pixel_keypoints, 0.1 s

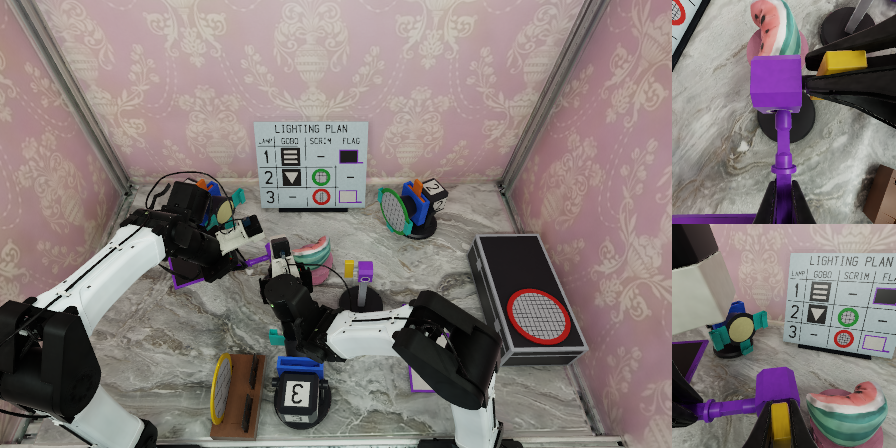R -121 72 850, -29 -61 74, 96 -20 21, 12. L -202 85 856, 47 33 82, 41 74 -53, 10. Camera 879, 1 -63 -77

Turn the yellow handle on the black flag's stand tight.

R456616504439556507451552505 L365534505408562507405552501
